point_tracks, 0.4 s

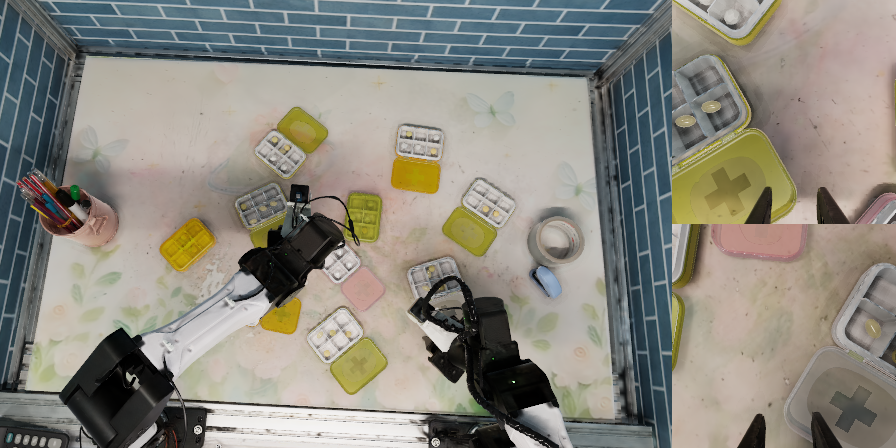R 179 202 877, -34 -6 94, 65 -73 19, 27. L -66 16 920, 4 -34 94, 100 9 -1, 26. Camera 948, 0 -23 -97
0: (473.7, 355.2, 0.764)
1: (425.9, 344.3, 0.873)
2: (441.7, 324.4, 0.882)
10: (294.0, 258.1, 0.808)
11: (313.8, 233.6, 0.920)
12: (289.8, 231.4, 0.921)

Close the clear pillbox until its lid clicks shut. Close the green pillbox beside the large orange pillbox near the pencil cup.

0: (470.7, 355.8, 0.784)
1: (424.4, 344.2, 0.893)
2: (440.0, 325.0, 0.901)
10: (294.7, 259.8, 0.831)
11: (314.8, 236.5, 0.944)
12: (290.9, 234.0, 0.944)
